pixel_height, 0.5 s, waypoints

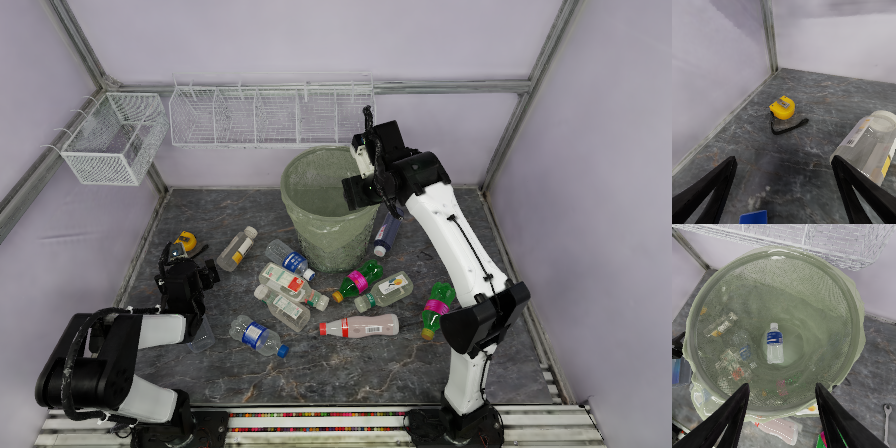R 54 564 542, -30 77 56, 92 8 38, 69. L -403 791 487, -41 38 83, 91 7 41, 93. Camera 885, 0 78 62, 100 0 0

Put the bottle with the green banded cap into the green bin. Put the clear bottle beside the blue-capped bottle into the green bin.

R394223279454540519505 L184275088465494477495
